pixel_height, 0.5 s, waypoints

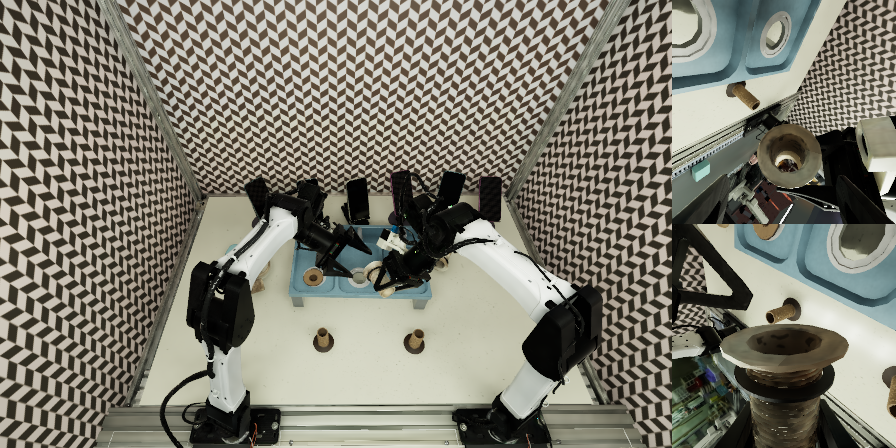R 107 680 365, -61 76 -21, 73 64 22, 37. L 46 670 426, 83 51 -25, 56 -74 37, 73. Camera 892, -1 78 63, 100 1 0

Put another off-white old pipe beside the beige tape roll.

R386287213500501499483 L372268204501499500501
